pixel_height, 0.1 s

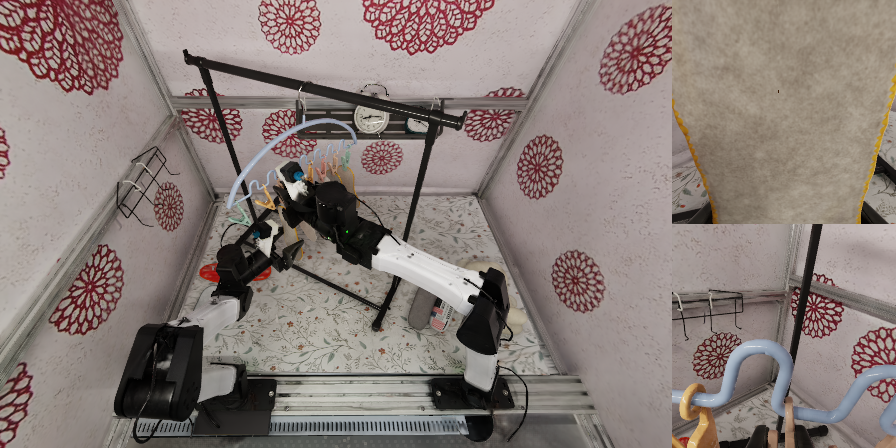R -129 445 478, -73 1 68, 68 -13 73, 14. L -126 625 472, 68 0 73, 73 1 -68, 64. Camera 865, 0 77 64, 100 0 0

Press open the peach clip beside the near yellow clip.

R279189419499500499491 L284247209480493511496
